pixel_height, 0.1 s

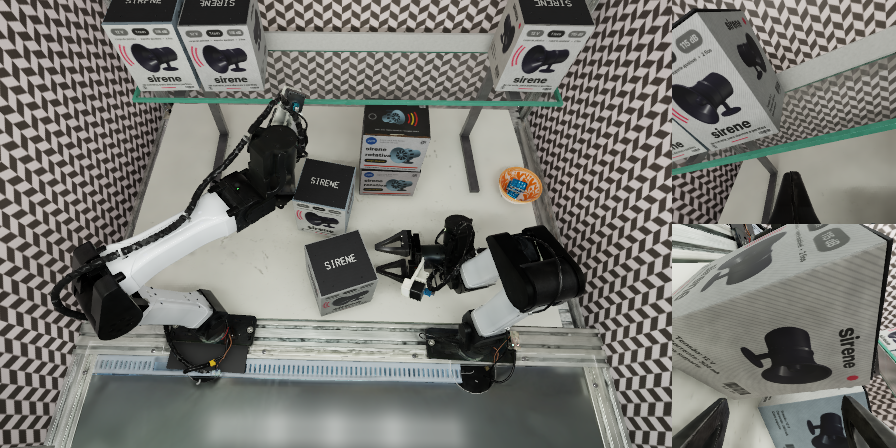R 110 827 335, -99 12 1, -11 -94 34, 75. L -116 564 534, -11 11 99, 91 40 6, 0. Camera 919, 0 89 46, 100 0 0

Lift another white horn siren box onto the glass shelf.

R380256094500499500501 L282157312490516525500
